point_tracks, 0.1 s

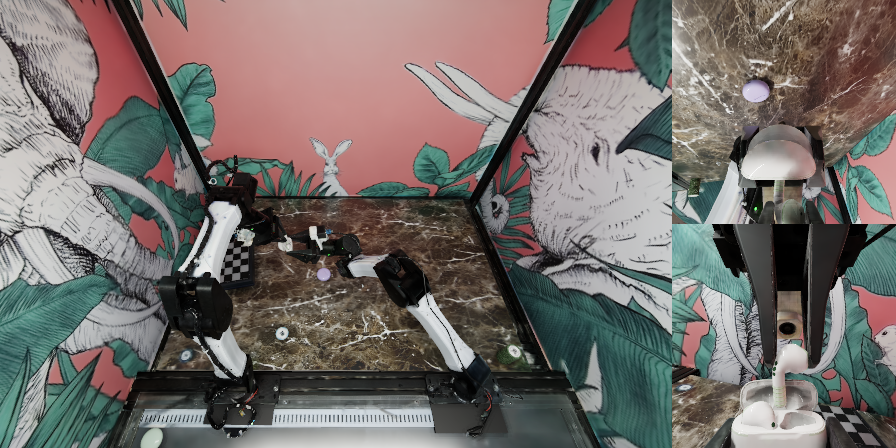R -145 69 866, -94 -6 -34, -13 -85 51, 49. L -162 38 823, 48 39 78, -12 -86 50, 16. Camera 887, 0 -63 -77
0: (326.4, 247.0, 0.906)
1: (290.9, 255.6, 0.848)
2: (290.0, 236.2, 0.883)
10: (254.0, 220.7, 0.728)
11: (282.4, 231.4, 0.832)
12: (282.6, 241.9, 0.814)

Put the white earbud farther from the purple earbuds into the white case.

0: (326.4, 247.0, 0.906)
1: (290.8, 254.0, 0.851)
2: (290.1, 237.7, 0.880)
10: (255.8, 220.7, 0.743)
11: (283.6, 231.8, 0.845)
12: (283.8, 241.1, 0.829)
